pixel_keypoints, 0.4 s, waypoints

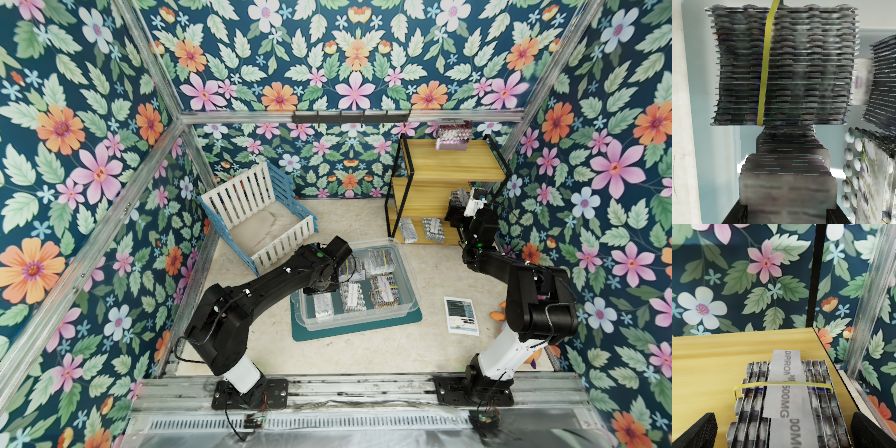R 433 -67 927, 15 -67 73, 99 12 -9, 83. L -49 193 849, -5 40 91, 99 -13 11, 40. Camera 885, 0 -63 -77

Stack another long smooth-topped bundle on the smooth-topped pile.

R632506512611468513640473513 L485580505493591503477594505
